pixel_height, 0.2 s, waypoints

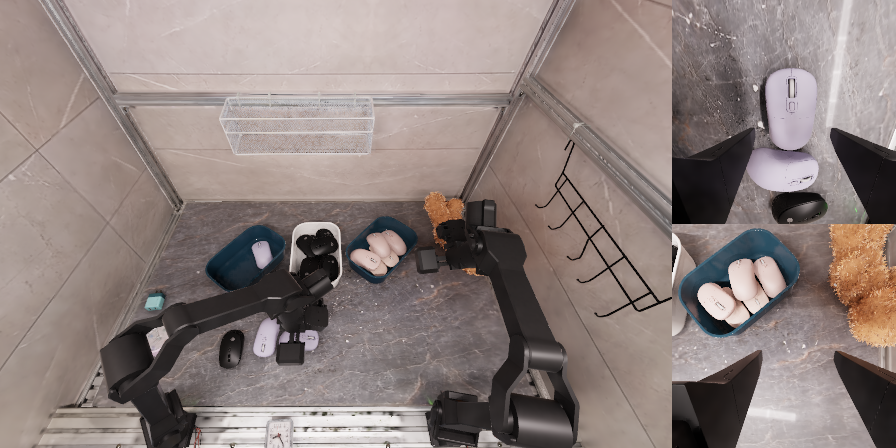R 281 608 393, -5 88 47, 99 0 11, 65. L -102 735 249, 0 100 0, 2 0 -100, 69. Camera 803, 0 76 65, 100 0 0

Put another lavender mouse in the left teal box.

R443260195499499500501 L297334057500500500499
